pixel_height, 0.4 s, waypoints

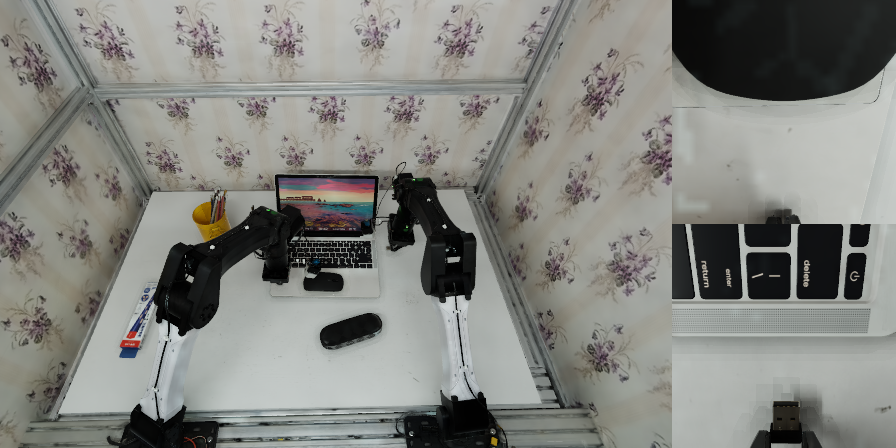R 182 850 625, -12 99 1, 1 -1 100, 13. L -148 850 503, -3 100 -3, -1 -3 -100, 0. Camera 876, 1 77 64, 100 -1 0

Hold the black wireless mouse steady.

R396236075505499501487 L298270077506500496578
